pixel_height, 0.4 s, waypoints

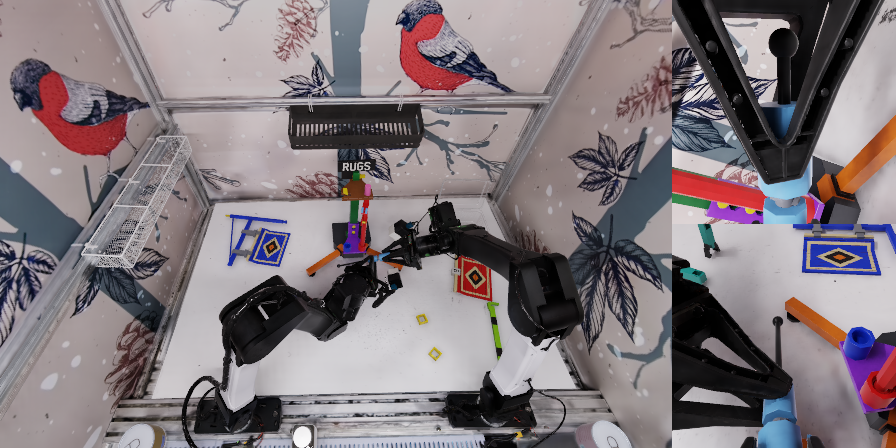R 139 719 494, -89 44 6, 8 2 100, 20. L 96 740 485, 42 16 89, 36 87 -33, 16. Camera 876, -1 76 65, 100 1 0

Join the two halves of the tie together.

R386256154416536501480 L372262137500501500484
